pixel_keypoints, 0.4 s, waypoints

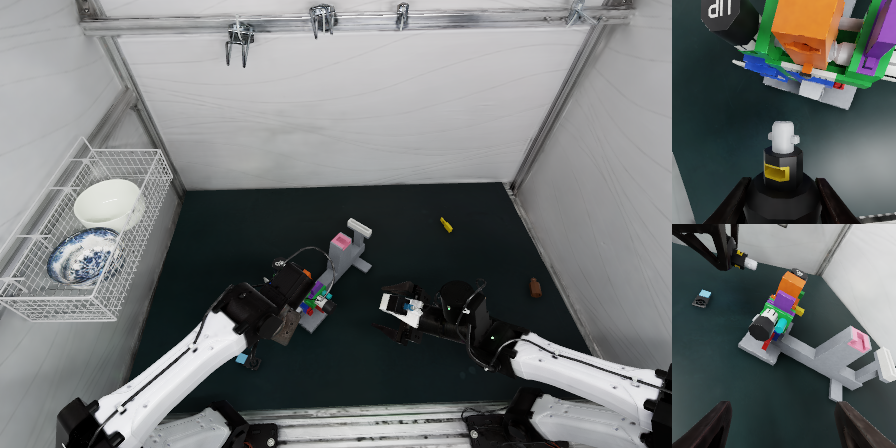R 103 183 767, -82 -9 57, 30 -91 29, 75. L -136 202 757, -12 22 97, 89 45 1, 48. Camera 875, -1 -64 -77

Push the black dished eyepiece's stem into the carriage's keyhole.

R600645500541659499552592501 L435639518448636520429613518
